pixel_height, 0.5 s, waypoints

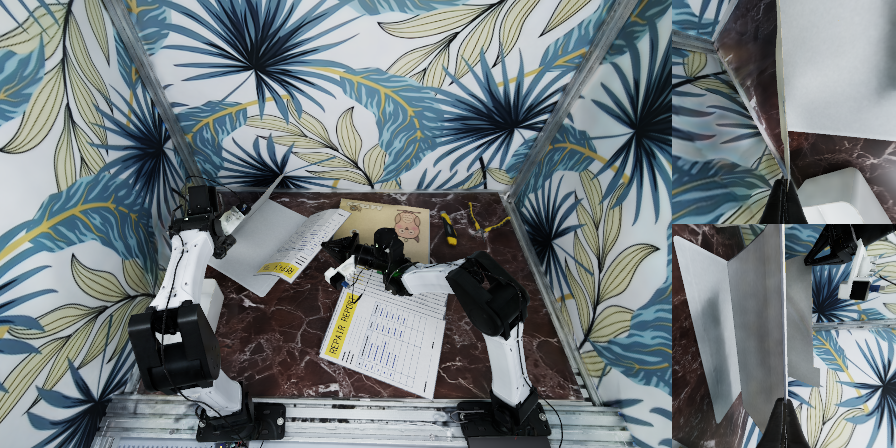R -35 740 506, -93 10 37, -7 -99 9, 1. L -329 705 506, -26 83 50, 69 52 -50, 2. Camera 896, -1 79 62, 100 1 0

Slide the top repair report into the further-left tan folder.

R323243171508495506499 L216239191500500500498
